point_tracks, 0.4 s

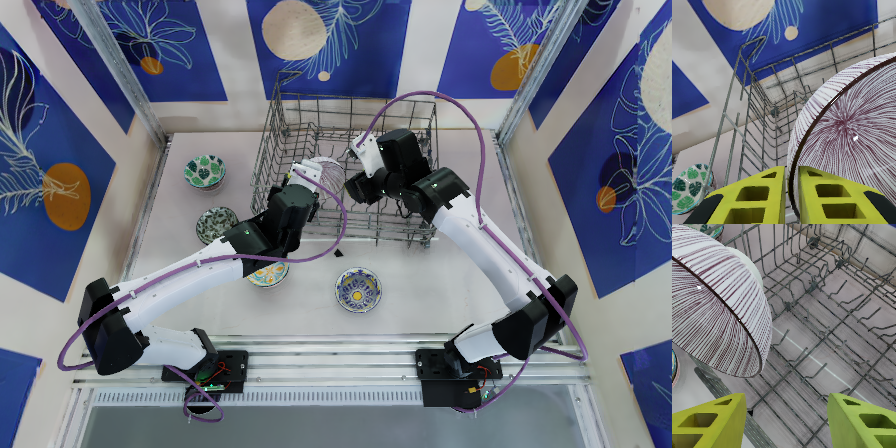R 51 -102 819, -47 -19 86, 76 -58 29, 41. L -85 -100 810, 5 -69 72, 93 29 22, 4. Camera 960, -1 -51 -86
0: (391.5, 183.2, 0.716)
1: (348.8, 185.5, 0.811)
2: (369.1, 170.6, 0.828)
10: (289.9, 215.5, 0.724)
11: (302.6, 180.4, 0.813)
12: (292.1, 176.8, 0.807)

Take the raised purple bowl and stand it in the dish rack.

0: (389.7, 181.4, 0.710)
1: (345.9, 183.1, 0.803)
2: (365.7, 167.8, 0.820)
10: (289.7, 213.3, 0.723)
11: (300.5, 175.2, 0.807)
12: (291.6, 172.8, 0.803)
